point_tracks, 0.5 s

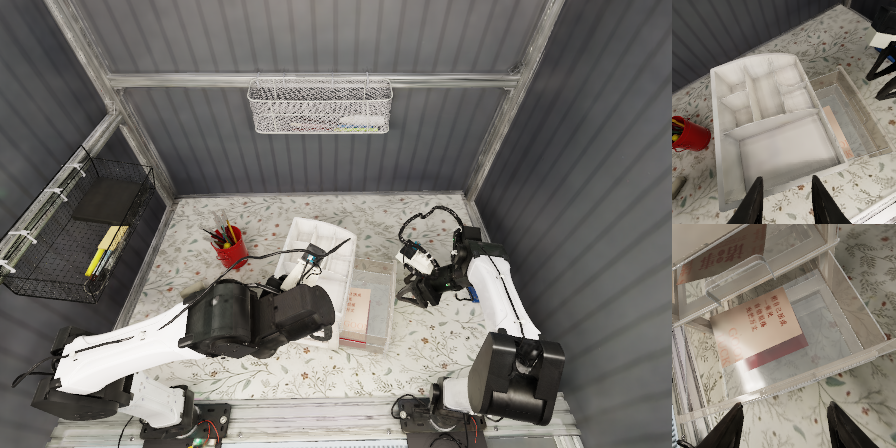R 175 163 790, -68 34 65, 48 -47 74, 57. L -59 124 606, 23 -17 96, 87 47 -13, 35. Camera 886, -1 -63 -77
0: (448.6, 278.0, 0.712)
1: (400.2, 298.5, 0.762)
2: (409.9, 279.5, 0.819)
10: (280.2, 316.2, 0.491)
11: (317.8, 295.5, 0.602)
12: (293.2, 281.3, 0.609)

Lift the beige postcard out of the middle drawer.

0: (433.8, 269.8, 0.703)
1: (387.9, 286.9, 0.769)
2: (404.1, 281.4, 0.810)
10: (308.6, 343.3, 0.499)
11: (343.2, 312.4, 0.607)
12: (322.3, 287.8, 0.602)
